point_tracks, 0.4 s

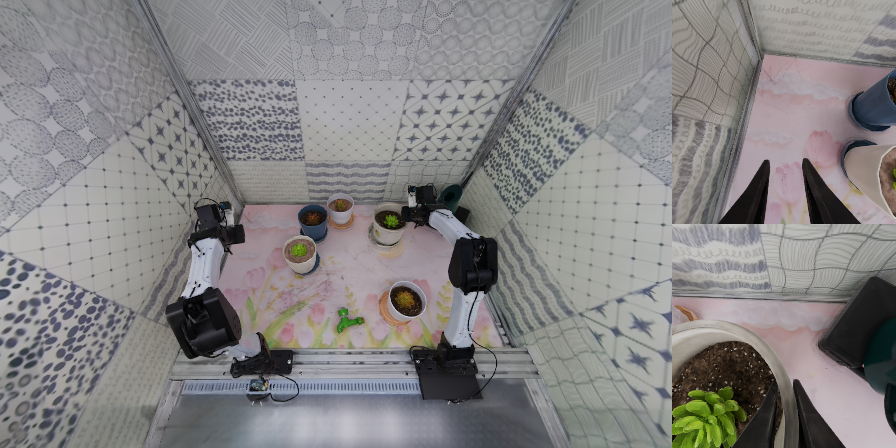R 320 -44 997, -7 -1 100, 100 -3 7, 14. L -376 37 837, -8 -3 100, 99 -11 8, 36. Camera 887, 0 -62 -78
0: (418.4, 213.4, 0.877)
1: (403.0, 214.4, 0.996)
2: (410.4, 214.2, 0.998)
10: (223.6, 236.3, 0.717)
11: (244.7, 232.8, 0.839)
12: (229.7, 234.5, 0.835)

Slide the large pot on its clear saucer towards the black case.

0: (418.0, 213.1, 0.878)
1: (404.1, 213.9, 0.997)
2: (408.4, 213.8, 0.998)
10: (223.6, 236.3, 0.717)
11: (244.6, 232.8, 0.839)
12: (229.7, 234.5, 0.835)
